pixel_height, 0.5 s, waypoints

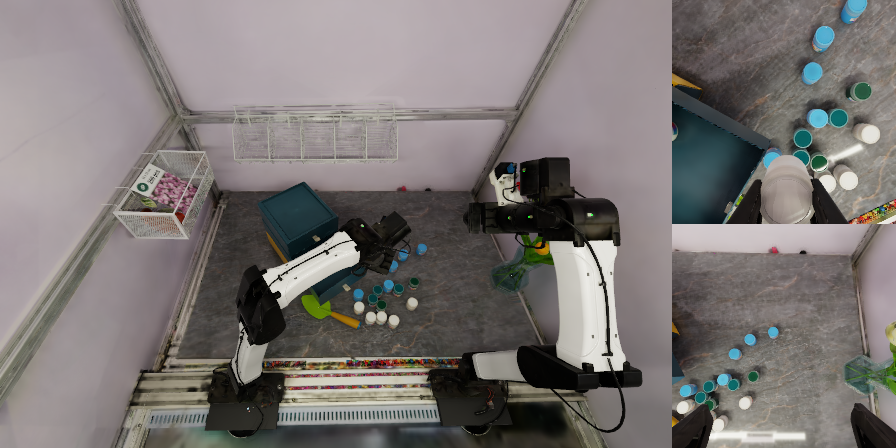R 363 500 421, -1 77 64, 100 0 2, 89. L 117 687 413, 19 91 37, 90 -1 -43, 32. Camera 891, 1 78 62, 100 -1 0

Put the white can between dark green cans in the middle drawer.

R486218390500500500500 L343250172502498500494
